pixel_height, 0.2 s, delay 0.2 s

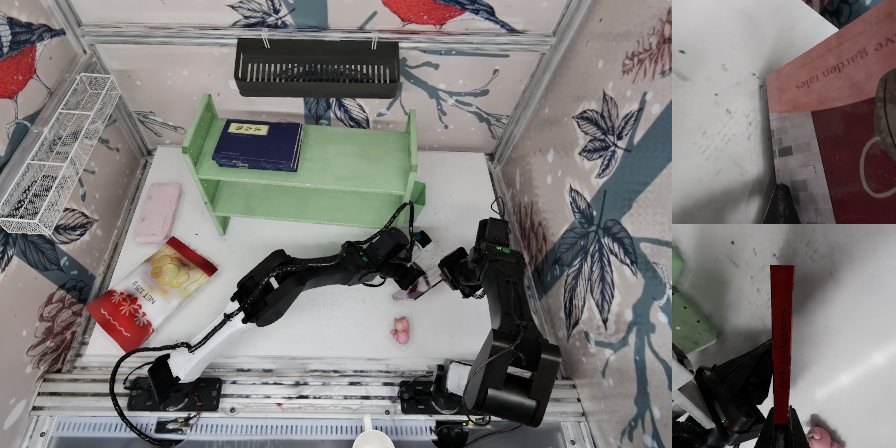R 283 873 422, -22 91 34, 53 41 -74, 4. L 250 964 469, 81 58 9, 37 -39 -84, 0. Camera 978, 1 84 55, 100 -2 0

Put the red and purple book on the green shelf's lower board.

R447273122498503500496 L403279035496496508500
